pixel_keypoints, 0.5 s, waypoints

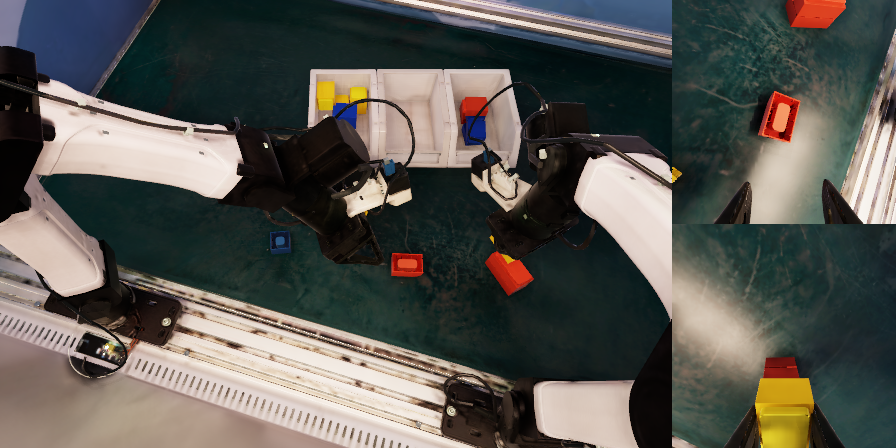R 260 25 674, 2 35 93, 88 -45 15, 31. L 51 33 673, 62 48 62, 23 65 -73, 48. Camera 699, -1 -44 -90

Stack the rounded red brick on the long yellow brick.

R708487505670541505681532498 L508489485560562513558504482
